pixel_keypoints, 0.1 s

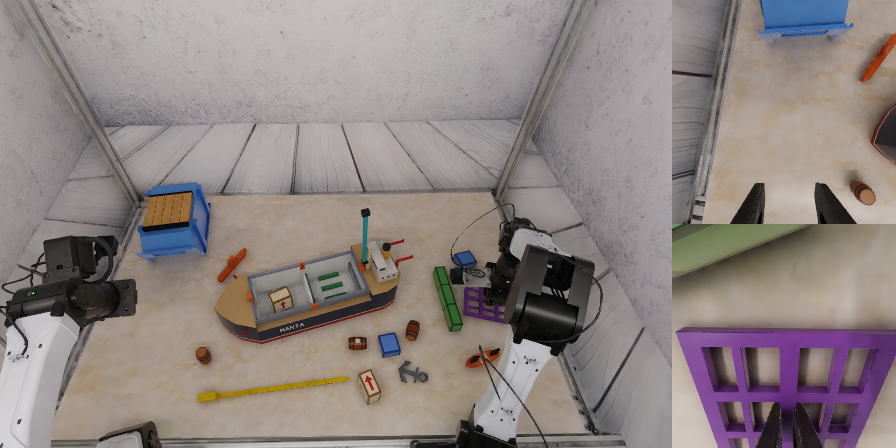R 389 192 964, 0 66 75, 24 -73 64, 9. L -426 148 760, -14 16 98, 99 -5 15, 33. Camera 865, -1 -66 -75

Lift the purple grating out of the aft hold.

R668573500653618503652608497 L259614500304609500272612499
